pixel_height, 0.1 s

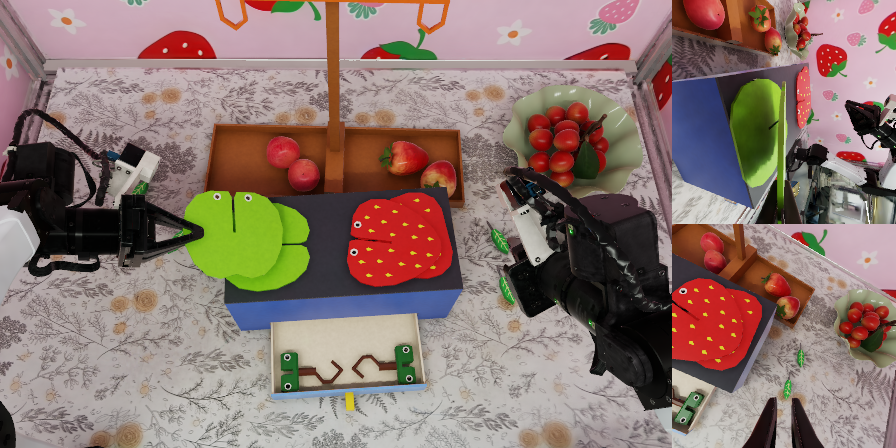R 211 614 265, -17 72 68, 88 -20 43, 13. L -193 666 305, 92 36 15, 38 -92 -9, 3. Camera 867, -1 90 43, 100 1 0

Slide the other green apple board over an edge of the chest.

R496230252506493488499 L177213228521496498497
